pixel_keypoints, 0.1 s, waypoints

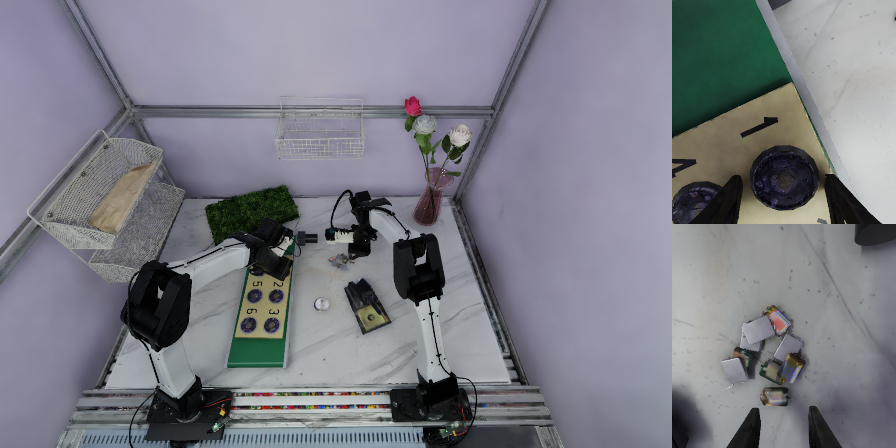R 55 96 1025, -28 58 77, 6 -79 61, 33. L -181 143 956, 14 36 92, 90 35 -27, 58. Camera 897, 0 -63 -77

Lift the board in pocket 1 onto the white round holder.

R529518507517557503517538505 L431552503453573504435561501
